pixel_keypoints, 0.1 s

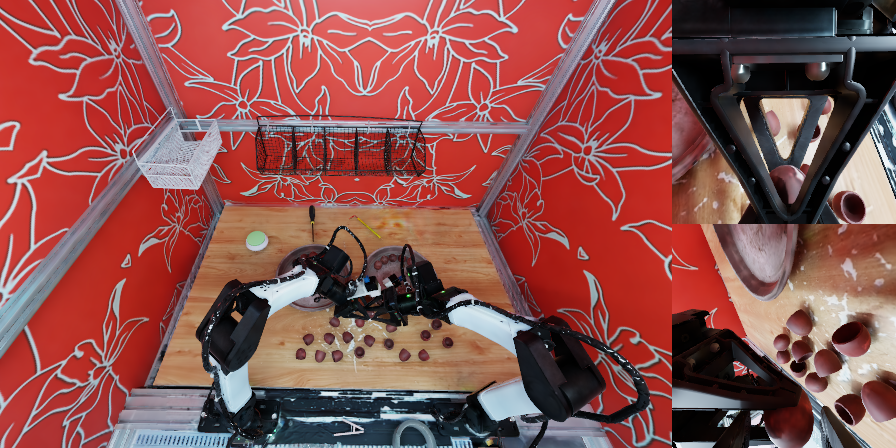R 104 255 786, -86 33 38, 48 75 44, 42. L 86 258 790, 75 60 28, -14 56 -81, 29. Camera 861, 1 -66 -75

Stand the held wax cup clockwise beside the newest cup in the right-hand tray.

R574616504531622506539639501 L499599500529640505530624496
